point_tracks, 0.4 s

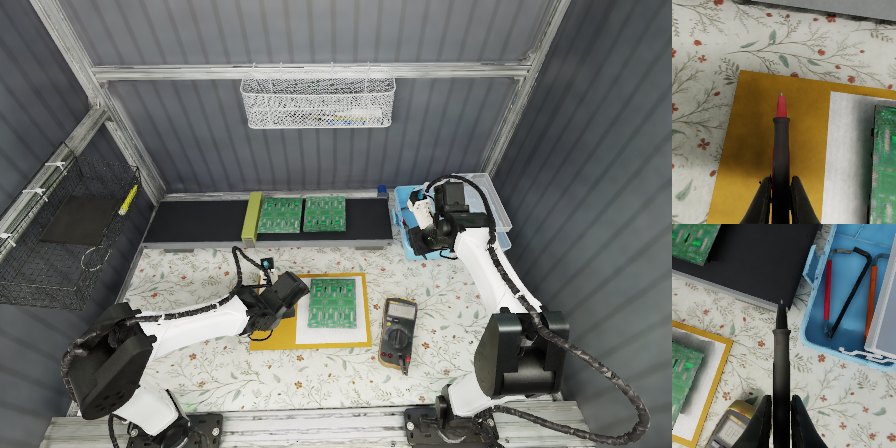R 209 44 861, -19 16 97, 94 -24 22, 12. L -160 202 887, -9 4 100, 99 -14 9, 12. Camera 891, -1 -63 -78
0: (439.9, 235.2, 0.745)
1: (411.7, 242.5, 0.857)
2: (422.6, 239.4, 0.864)
10: (271.0, 309.8, 0.768)
11: (281.8, 299.1, 0.889)
12: (269.9, 301.1, 0.886)

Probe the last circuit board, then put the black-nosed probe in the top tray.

0: (483.2, 214.0, 0.765)
1: (454.5, 214.9, 0.883)
2: (461.6, 213.7, 0.885)
10: (276.4, 316.3, 0.804)
11: (279.9, 301.4, 0.924)
12: (272.8, 303.6, 0.920)
